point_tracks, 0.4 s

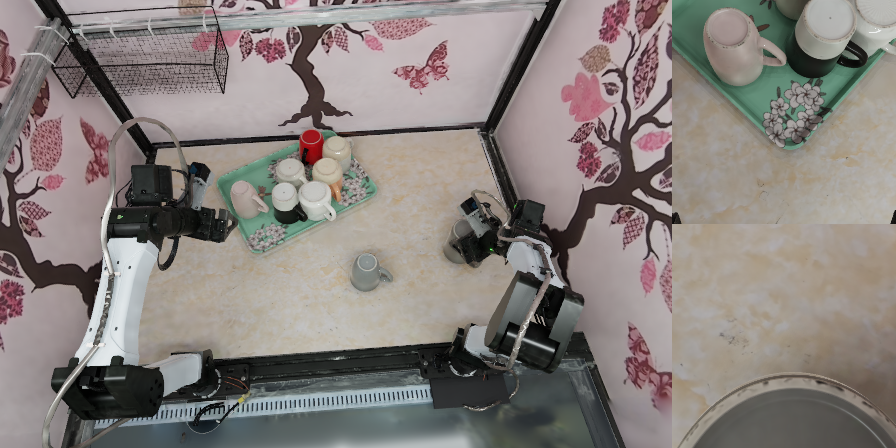R 341 34 971, -32 -9 94, 84 -49 23, 78. L -273 -12 823, 26 -5 96, 95 19 -24, 92. Camera 956, -2 -49 -87
0: (499.2, 243.1, 0.858)
1: (451.4, 246.3, 0.960)
2: (479.5, 227.5, 0.983)
10: (176.8, 221.2, 0.707)
11: (235.5, 223.6, 0.809)
12: (191.6, 214.0, 0.837)

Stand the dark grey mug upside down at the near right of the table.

0: (498.0, 245.6, 0.857)
1: (454.6, 244.2, 0.960)
2: (470.6, 233.3, 0.976)
10: (176.8, 221.2, 0.707)
11: (235.6, 223.7, 0.809)
12: (191.5, 214.0, 0.837)
